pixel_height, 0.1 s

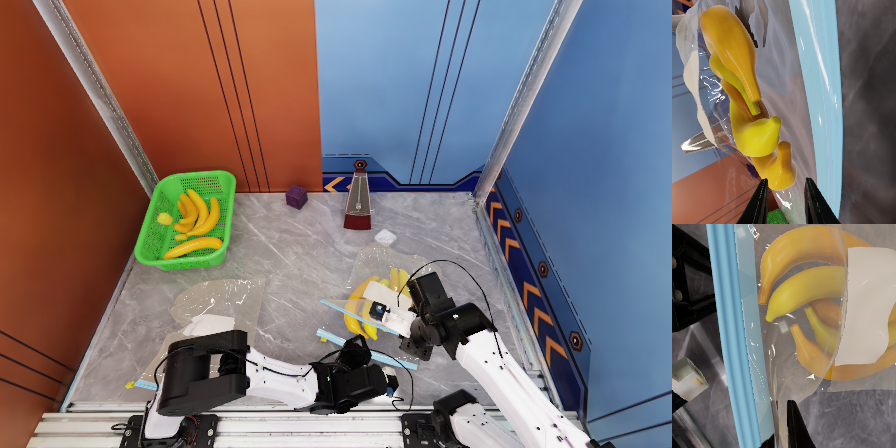R 158 762 313, -20 93 31, 40 -21 89, 7. L 52 841 323, 28 51 81, -37 84 -40, 26. Camera 880, 0 76 65, 100 0 0

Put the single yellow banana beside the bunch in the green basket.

R406334118500500500493 L359338034501502497499
